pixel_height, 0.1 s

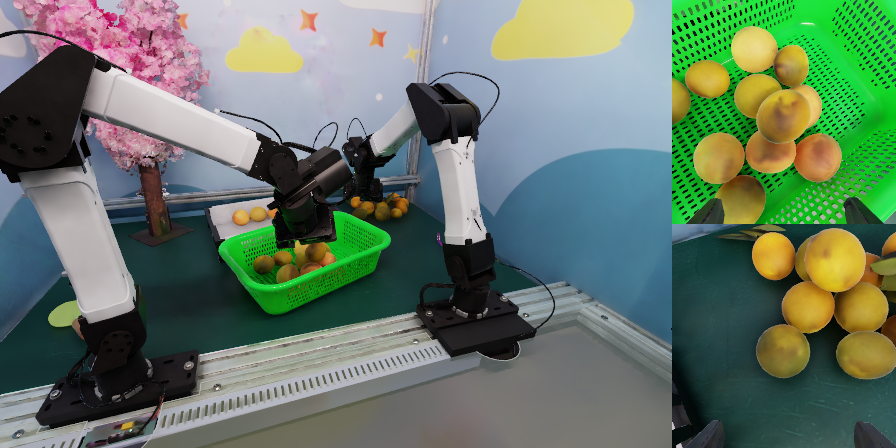R 87 337 952, 5 74 67, 100 0 -8, 72. L -55 293 574, 7 76 64, 99 -13 5, 70. Camera 432, 0 40 91, 100 0 0

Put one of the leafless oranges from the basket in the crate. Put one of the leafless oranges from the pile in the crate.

R362201095500500500499 L309238143502498502499
